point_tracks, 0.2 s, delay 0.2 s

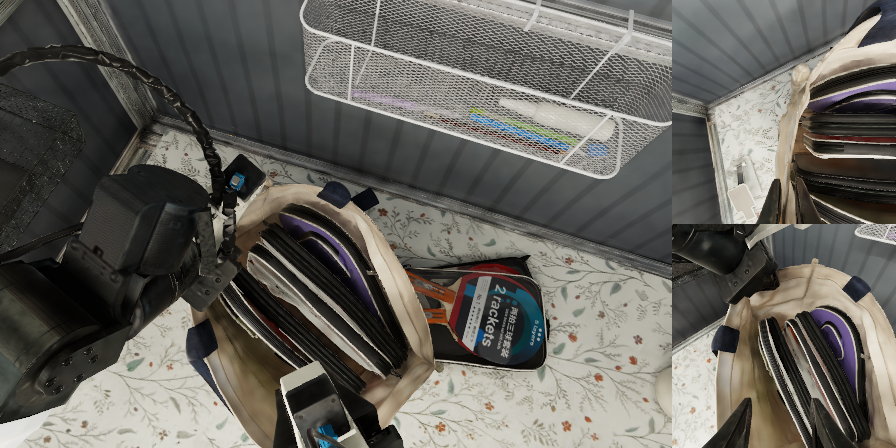R -27 155 395, -41 -55 73, 90 -38 22, 42. L -135 8 490, 15 -28 95, 75 66 8, 8. Camera 779, 3 -40 -92
0: (366.7, 532.2, 0.308)
1: (274.9, 408.4, 0.388)
2: (336.7, 376.9, 0.402)
10: (160.5, 271.2, 0.376)
11: (226.8, 238.8, 0.491)
12: (207.6, 222.4, 0.489)

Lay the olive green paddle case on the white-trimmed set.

0: (343.1, 533.5, 0.305)
1: (248.6, 418.4, 0.385)
2: (309.4, 380.9, 0.400)
10: (146.6, 294.5, 0.350)
11: (224.6, 255.6, 0.463)
12: (212.4, 241.4, 0.462)
